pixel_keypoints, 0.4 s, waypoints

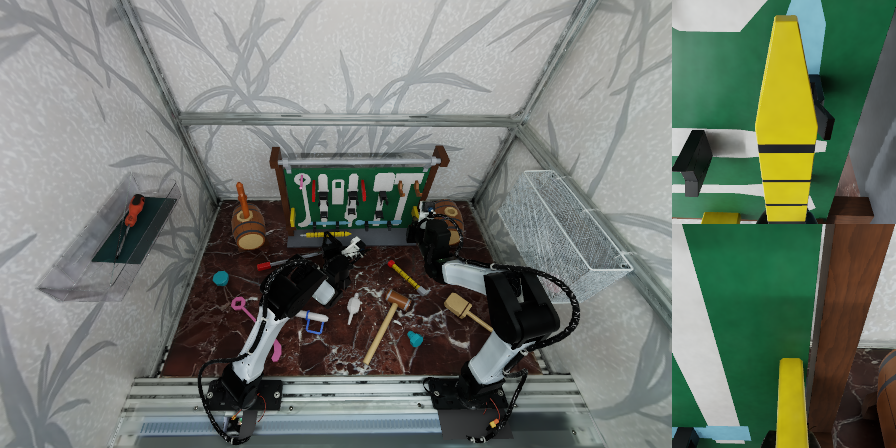R 278 -15 945, -3 -58 81, 100 -1 3, 12. L -31 43 972, -27 -76 60, 0 62 79, 12. Camera 883, 1 -64 -77

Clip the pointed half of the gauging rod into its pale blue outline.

R590526500577493500582493500 L499558509491519505491514515
